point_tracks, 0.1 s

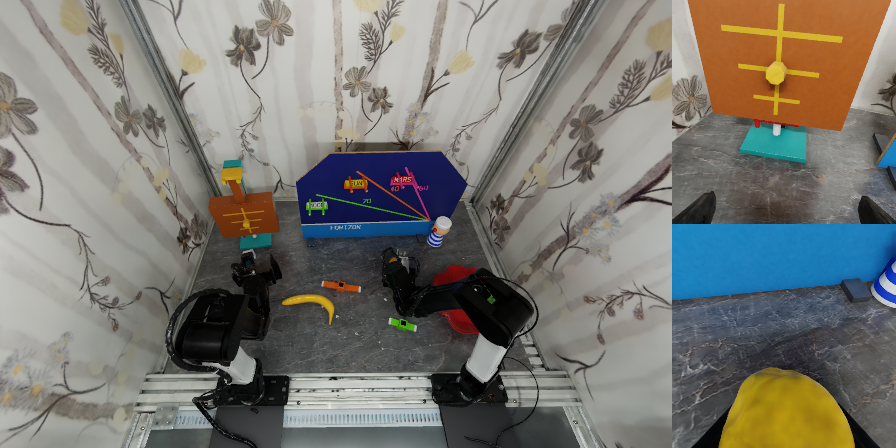R 221 158 992, 12 -33 94, 99 9 -9, 59. L -264 125 914, -25 -64 73, 96 -24 12, 95. Camera 912, 1 -63 -78
0: (400.3, 285.3, 0.880)
1: (385.9, 266.4, 0.996)
2: (407.9, 268.7, 0.989)
10: (258.7, 290.7, 0.827)
11: (274.1, 257.0, 0.921)
12: (239.9, 265.8, 0.908)

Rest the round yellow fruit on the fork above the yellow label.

0: (403.6, 275.1, 0.814)
1: (393.4, 255.2, 0.926)
2: (404.7, 256.2, 0.923)
10: (258.7, 290.6, 0.827)
11: (274.1, 257.0, 0.921)
12: (239.9, 265.8, 0.907)
